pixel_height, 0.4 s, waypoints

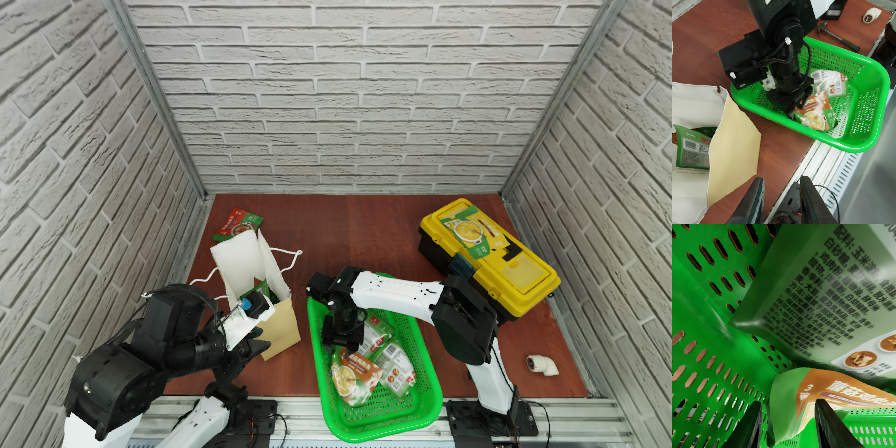R 5 838 260, -13 92 -36, 98 8 -16, 36. L -140 582 202, 58 71 39, 57 -1 -82, 24. Camera 883, 0 78 63, 100 0 0

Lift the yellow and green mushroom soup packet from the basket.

R339353040500500501499 L260340301500500500501
